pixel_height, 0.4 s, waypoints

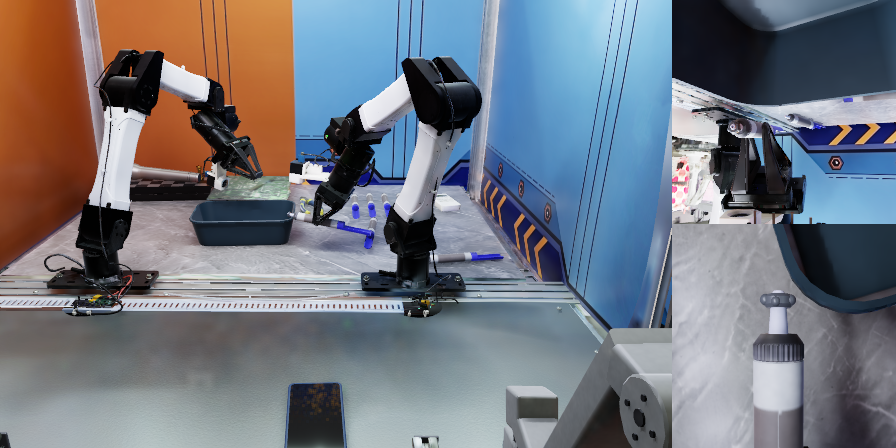R -37 405 1159, -49 87 9, 24 3 97, 18. L -195 331 1269, 70 63 -33, 42 2 91, 24. Camera 491, 0 34 94, 100 0 0

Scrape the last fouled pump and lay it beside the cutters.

R295200109508515517482 L254173160500499499476
